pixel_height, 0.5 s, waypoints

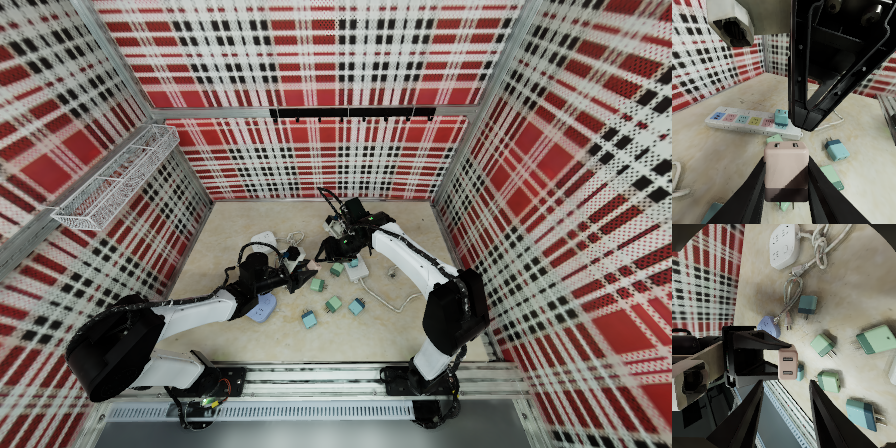R -41 602 355, -69 72 -2, 68 65 33, 49. L -84 641 346, 85 27 45, 48 -4 -88, 39. Camera 796, 0 77 64, 100 1 0

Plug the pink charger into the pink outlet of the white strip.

R315266156499500499501 L311267156500500500461
